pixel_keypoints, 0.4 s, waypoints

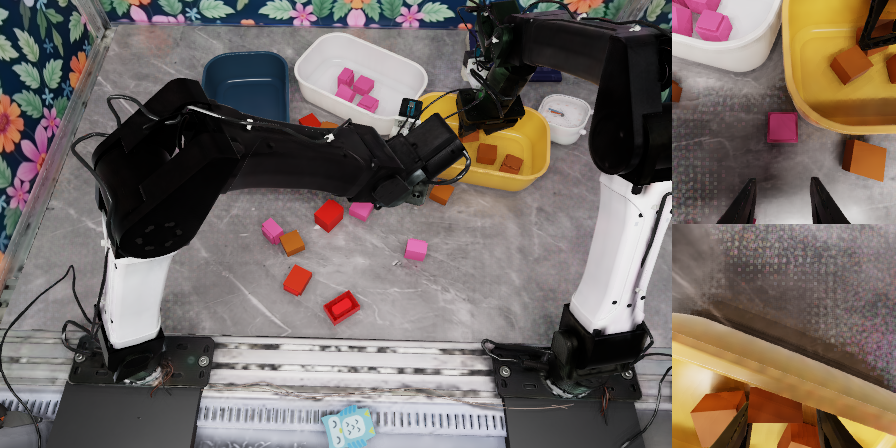R 259 -176 843, -3 33 94, 99 -13 8, 46. L 102 -84 756, 17 -18 97, 96 24 -13, 40. Camera 693, 0 -48 -88

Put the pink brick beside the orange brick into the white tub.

R662301500620363500656357500 L557430547576427540546416540
